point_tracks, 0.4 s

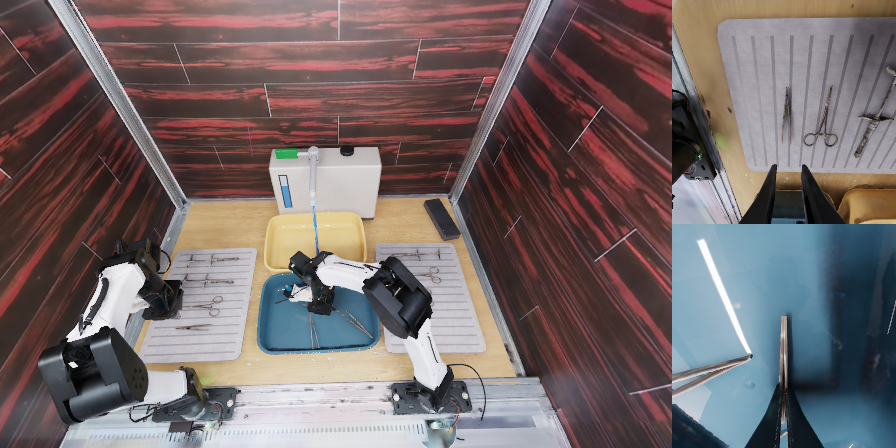R -40 265 918, 1 64 77, 20 -76 62, 4. L -438 243 797, 1 65 76, -4 -76 65, 23. Camera 894, 0 -63 -77
0: (321.6, 290.3, 0.825)
1: (322.4, 311.3, 0.911)
2: (324.2, 304.1, 0.926)
10: (155.9, 291.8, 0.706)
11: (179.2, 305.0, 0.811)
12: (174.2, 320.0, 0.783)

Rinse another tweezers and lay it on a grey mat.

0: (321.6, 287.3, 0.805)
1: (322.8, 308.6, 0.891)
2: (324.3, 302.6, 0.904)
10: (155.9, 291.8, 0.706)
11: (179.2, 304.9, 0.811)
12: (174.2, 320.2, 0.783)
